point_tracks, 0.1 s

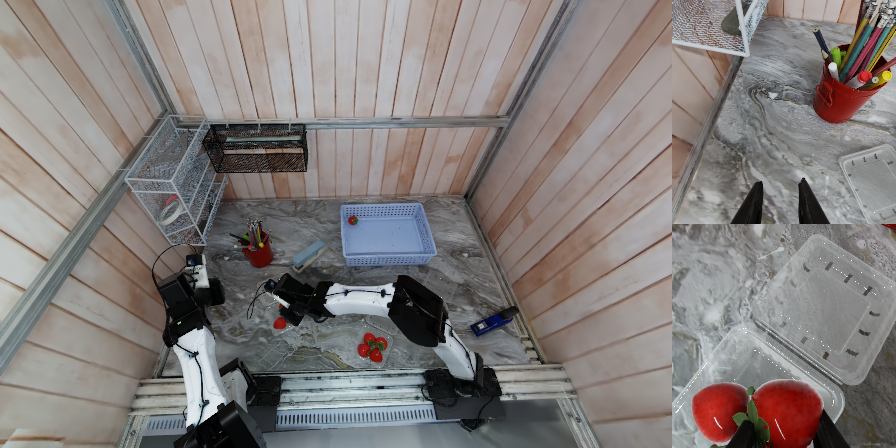R -154 271 880, -48 32 81, 46 -69 55, 36. L -367 171 802, -16 -24 96, 98 -16 12, 26. Camera 900, -1 -63 -78
0: (302.6, 304.8, 0.782)
1: (283.5, 315.3, 0.865)
2: (293.2, 300.4, 0.896)
10: (198.2, 303.1, 0.687)
11: (219.6, 280.5, 0.805)
12: (203.6, 283.4, 0.800)

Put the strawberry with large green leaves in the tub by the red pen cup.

0: (302.2, 304.2, 0.786)
1: (282.7, 314.0, 0.868)
2: (291.9, 300.0, 0.897)
10: (198.1, 303.0, 0.687)
11: (219.4, 280.5, 0.805)
12: (203.8, 283.3, 0.800)
